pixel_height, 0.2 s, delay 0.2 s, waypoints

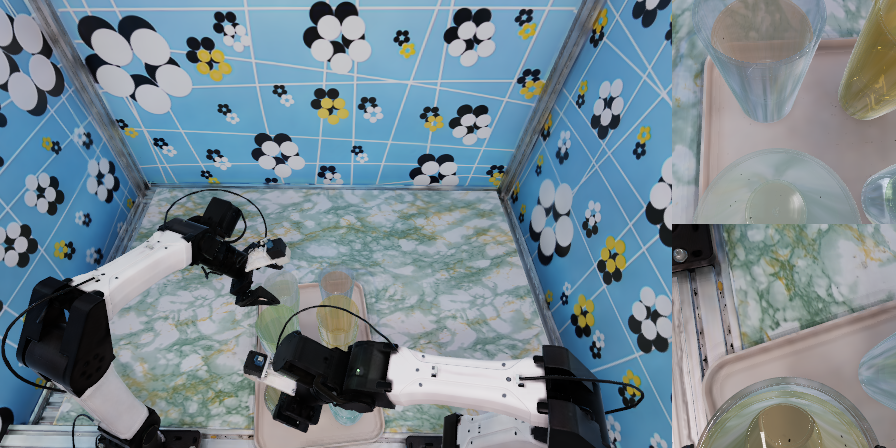R -100 731 210, -57 81 13, 23 1 97, 74. L -140 735 438, 70 71 -2, 2 -5 -100, 89. Camera 889, -1 77 64, 100 1 0

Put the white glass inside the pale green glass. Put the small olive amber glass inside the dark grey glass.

R286391160500500500513 L253276210501492500501
